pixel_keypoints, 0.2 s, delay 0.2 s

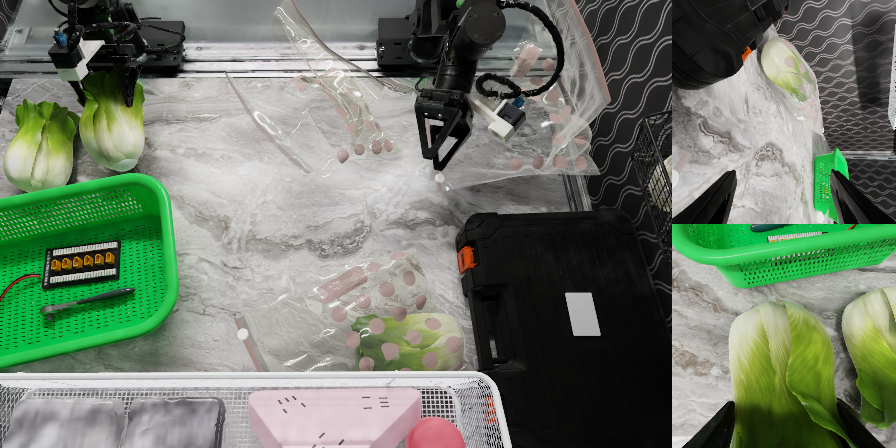R -400 -219 752, -1 92 39, -100 -1 -1, 70. L 156 -107 677, -25 97 0, -43 -11 -90, 73. Camera 716, 0 -38 -92

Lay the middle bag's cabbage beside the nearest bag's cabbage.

R266224529293336511249330514 L621281467601377440612409455
